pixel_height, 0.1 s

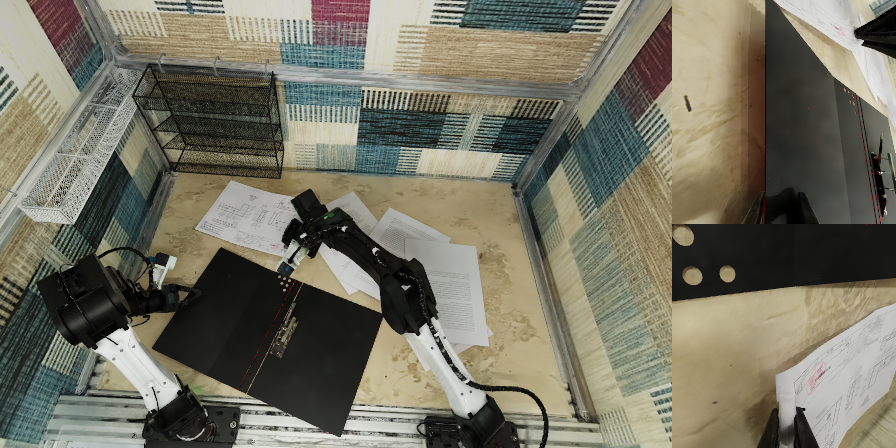R -108 923 560, -54 82 21, -76 -58 31, 8. L -345 942 423, 77 49 42, 62 -73 -28, 18. Camera 967, 2 82 57, 100 -3 0

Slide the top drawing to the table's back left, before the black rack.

R286248029500499501492 L195294024500500500496
